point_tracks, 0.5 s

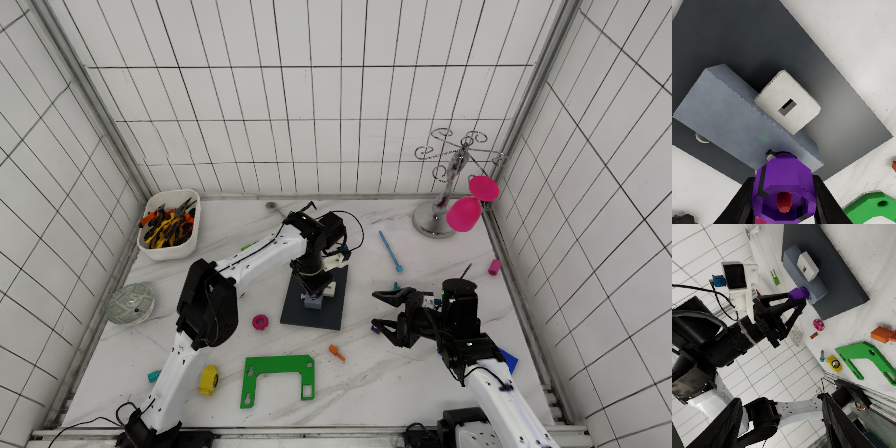R 93 185 781, -82 -13 56, 1 97 24, 61. L -59 170 935, 1 65 76, 61 60 -53, 37. Camera 893, -1 -65 -76
0: (432.2, 324.6, 0.713)
1: (379.2, 291.6, 0.771)
2: (378.6, 325.8, 0.790)
10: (310.2, 262.8, 0.845)
11: (319.5, 296.8, 0.921)
12: (307.1, 281.7, 0.950)

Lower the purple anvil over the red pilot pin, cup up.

0: (432.2, 324.7, 0.713)
1: (379.1, 291.5, 0.771)
2: (378.6, 326.1, 0.790)
10: (310.2, 265.8, 0.856)
11: (315.4, 294.4, 0.941)
12: (311.0, 289.2, 0.951)
